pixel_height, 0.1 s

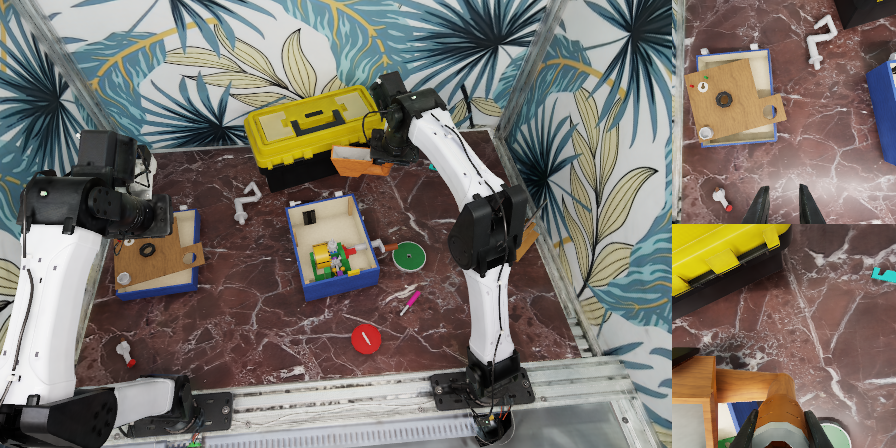R 112 685 628, -4 92 38, 100 7 -7, 30. L -323 578 387, -5 88 47, 100 1 8, 22. Camera 882, -1 84 55, 100 1 0

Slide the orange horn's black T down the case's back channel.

R360177184492476496470 L159222304500500500499
